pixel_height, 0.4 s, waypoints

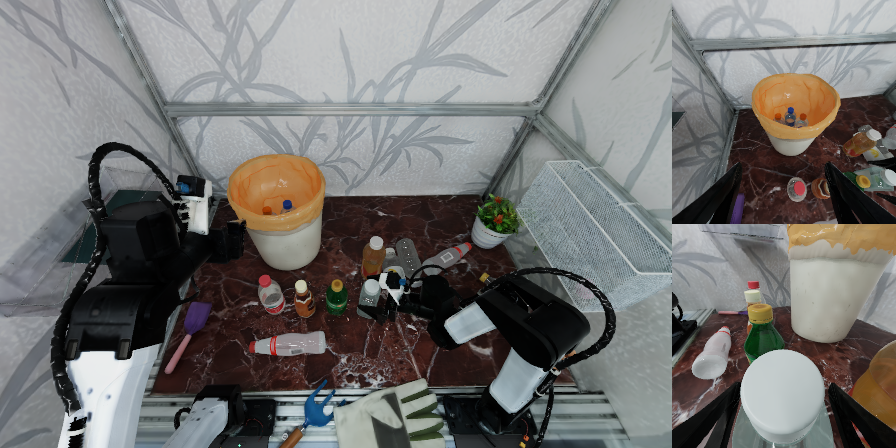R 87 692 326, -93 16 33, 34 0 94, 85. L -225 401 334, 9 43 90, 99 0 -10, 80. Camera 795, 0 77 64, 100 0 0

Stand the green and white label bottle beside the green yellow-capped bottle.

R386297114498500499501 L222224394
